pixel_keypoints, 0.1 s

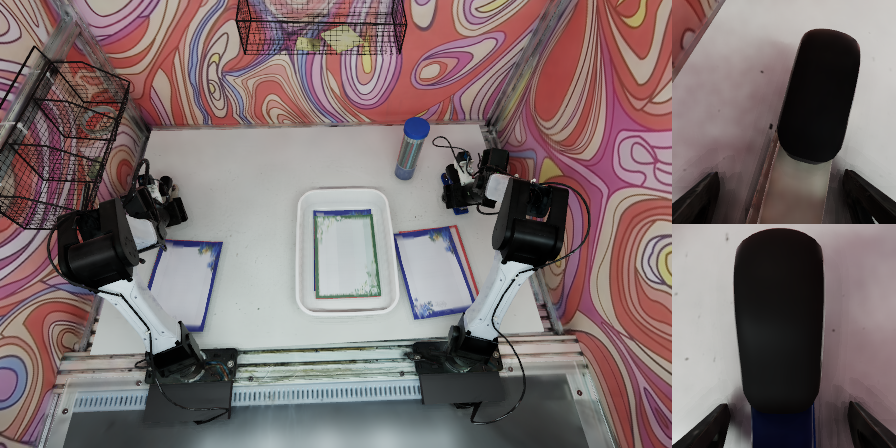R 358 -83 1065, -11 0 99, 98 -17 11, 79. L -490 -47 1035, -22 -33 92, 96 -25 14, 80. Camera 900, 1 -49 -87

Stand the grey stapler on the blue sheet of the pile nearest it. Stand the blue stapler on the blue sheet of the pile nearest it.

R640455501605463501634456501 L321497501347471501315483502
